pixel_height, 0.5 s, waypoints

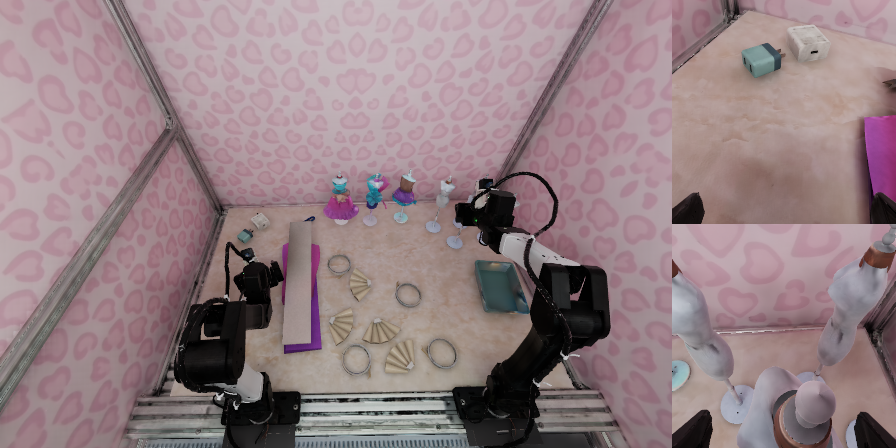R 432 692 643, 6 47 88, 100 0 -7, 80. L -277 804 485, -28 47 84, 93 -8 35, 93. Camera 878, -2 77 64, 100 2 0

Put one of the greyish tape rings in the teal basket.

R478217215500500500501 L259269074500500500500
